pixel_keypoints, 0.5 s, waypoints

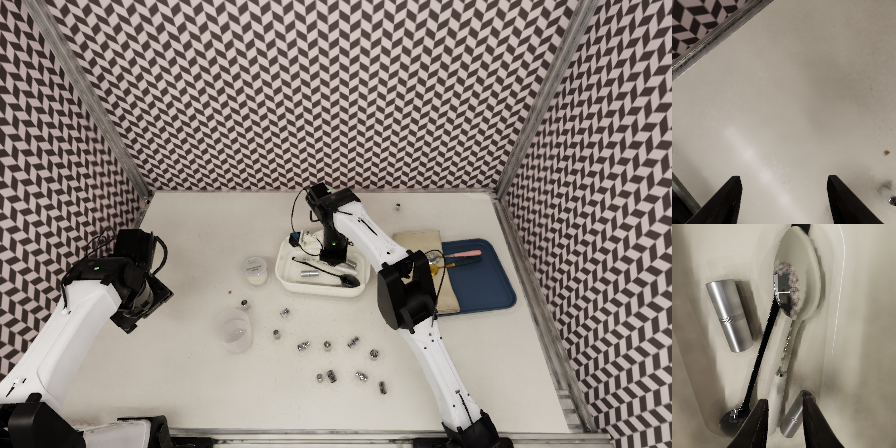R -7 92 999, -4 55 83, 12 -82 56, 23. L -413 183 795, -31 41 86, 60 -61 51, 58. Camera 877, -1 -64 -77

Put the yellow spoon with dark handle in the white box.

R532487434526536444526519440 L300606500325605502292649498
